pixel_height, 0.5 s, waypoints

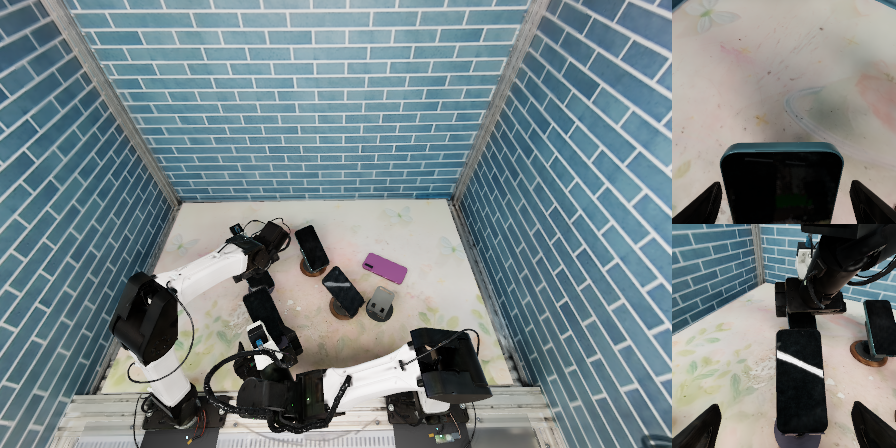R -177 695 243, -47 27 84, 87 -2 50, 93. L -270 769 501, -41 77 49, 79 3 61, 92. Camera 884, 0 76 65, 100 1 0

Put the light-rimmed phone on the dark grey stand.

R262337189500500500501 L251257194499500500501
